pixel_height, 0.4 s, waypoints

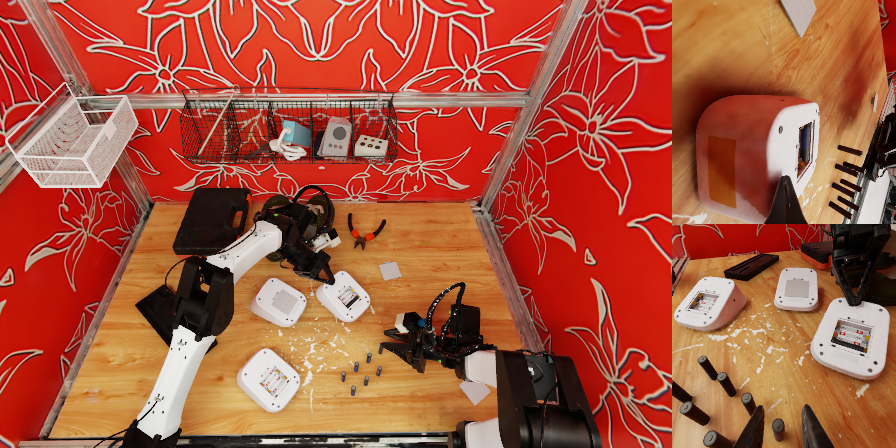R 124 797 348, -89 33 31, 33 0 94, 25. L -12 807 517, 67 71 -21, 55 -67 -50, 0. Camera 873, 0 75 67, 100 0 0

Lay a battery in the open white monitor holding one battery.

R387343067501499503501 L328285044498499507500
